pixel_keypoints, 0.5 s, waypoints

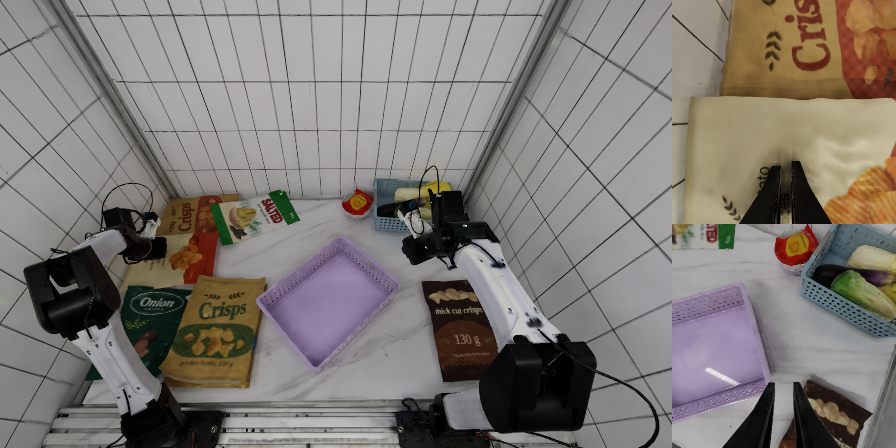R 194 64 740, -24 17 96, 90 -32 28, 21. L -580 91 928, -5 20 98, 100 -7 7, 6. Camera 801, 0 -65 -76

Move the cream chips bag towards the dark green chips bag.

R598529500567539501578533498 L305533499331538500325538501
